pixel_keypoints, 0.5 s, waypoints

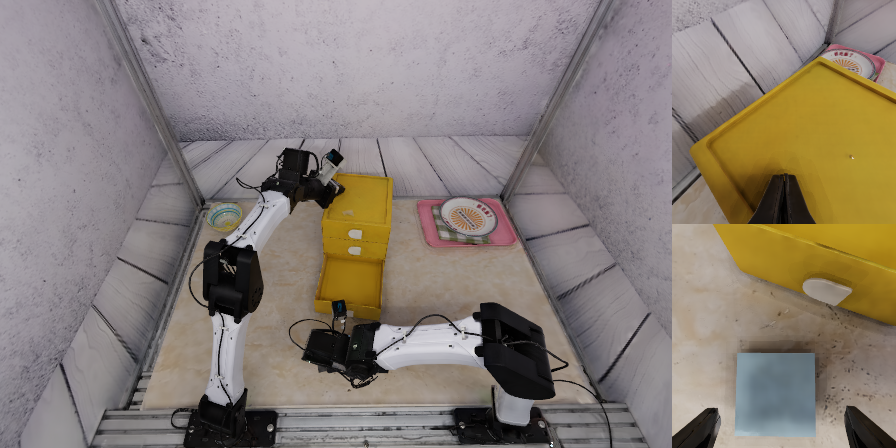R 16 306 807, -11 22 97, 98 -15 14, 85. L 12 -102 941, 71 -8 70, 59 61 -53, 0. Camera 872, -1 -66 -75

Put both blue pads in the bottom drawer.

R509701529481694525524681525 L473451509506455509502449509
